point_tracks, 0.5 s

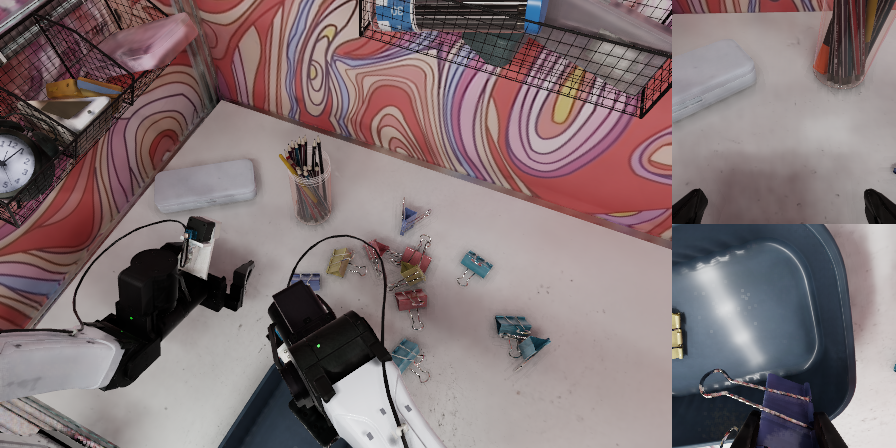R 2 247 580, 1 54 84, 72 -59 37, 30. L -193 57 736, 33 -43 84, 92 34 -19, 93. Camera 722, 0 -53 -85
0: (336.8, 387.2, 0.479)
1: (323.8, 421.3, 0.571)
2: (350.4, 393.5, 0.590)
10: (178.2, 297.6, 0.635)
11: (252.5, 269.2, 0.725)
12: (194.9, 245.8, 0.746)

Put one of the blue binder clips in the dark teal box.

0: (336.6, 393.0, 0.512)
1: (326.8, 420.6, 0.606)
2: (346.5, 400.1, 0.621)
10: (178.2, 297.6, 0.635)
11: (252.5, 269.2, 0.725)
12: (194.9, 245.7, 0.746)
